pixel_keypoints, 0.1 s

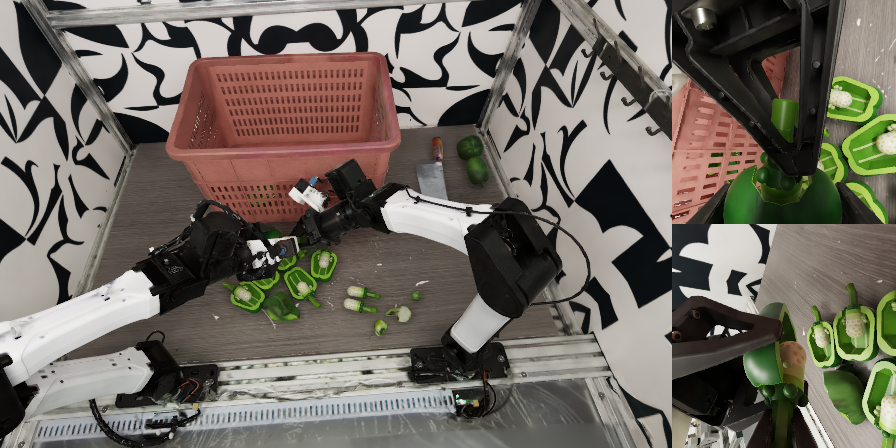R -93 42 773, -85 43 30, 40 15 90, 12. L -135 44 787, 49 -19 85, 22 97 9, 66. Camera 841, -2 -57 -82

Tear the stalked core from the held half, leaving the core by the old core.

R508496505457525525462528508 L394553499440556499431502498
